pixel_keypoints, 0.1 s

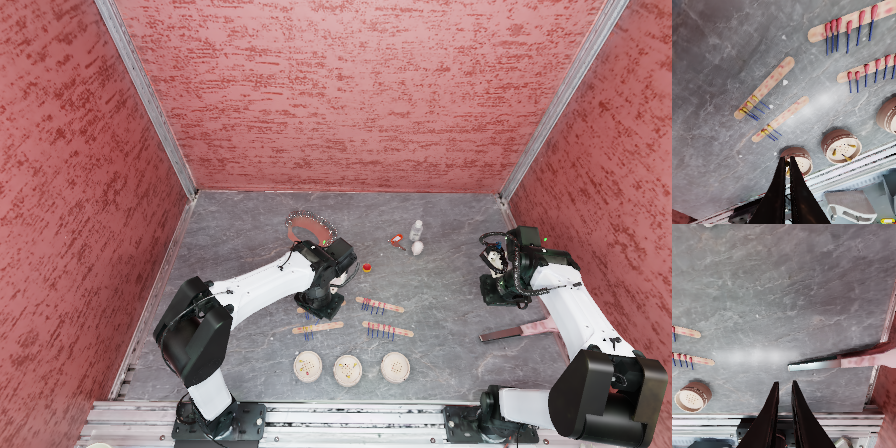R 383 184 820, -2 46 89, 100 2 1, 13. L -36 222 823, 4 62 78, 85 39 -35, 5. Camera 882, 1 -63 -77

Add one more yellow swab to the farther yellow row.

R676589500644610500660610500 L483584528488625520482623514
